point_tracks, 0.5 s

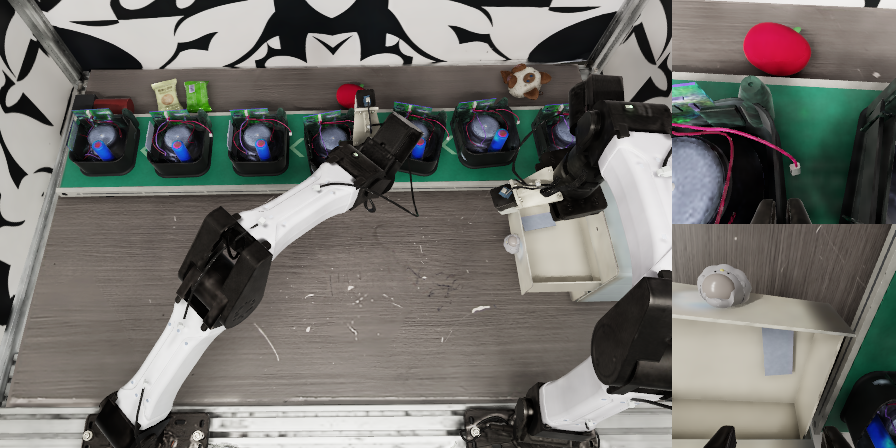R 349 -36 796, 9 30 95, -18 -93 32, 41. L 52 -153 952, -6 -42 91, 100 -8 3, 5. Camera 881, -2 -41 -91
0: (582.3, 171.5, 0.682)
1: (560.4, 219.6, 0.786)
2: (548.0, 184.3, 0.806)
10: (370.7, 163.5, 0.843)
11: (369.7, 143.7, 0.953)
12: (356.7, 144.7, 0.952)

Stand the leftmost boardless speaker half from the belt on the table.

0: (582.0, 171.6, 0.683)
1: (560.3, 220.1, 0.787)
2: (547.7, 184.3, 0.807)
10: (371.1, 155.8, 0.808)
11: (370.0, 136.8, 0.918)
12: (359.2, 137.3, 0.918)
